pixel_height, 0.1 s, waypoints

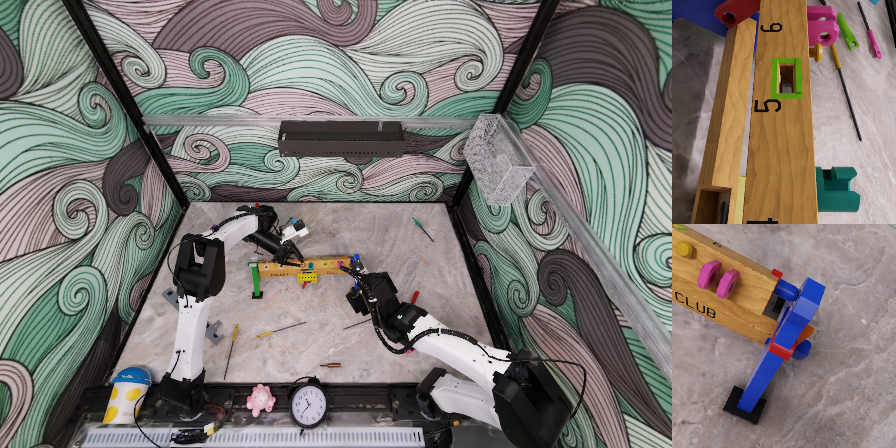R 94 758 421, -15 59 80, 86 -32 39, 87. L -104 792 518, 82 49 -28, 6 -58 -82, 26. Camera 896, 1 76 65, 100 -1 0

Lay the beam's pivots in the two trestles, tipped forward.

R366284137500500500501 L301262105502501499474
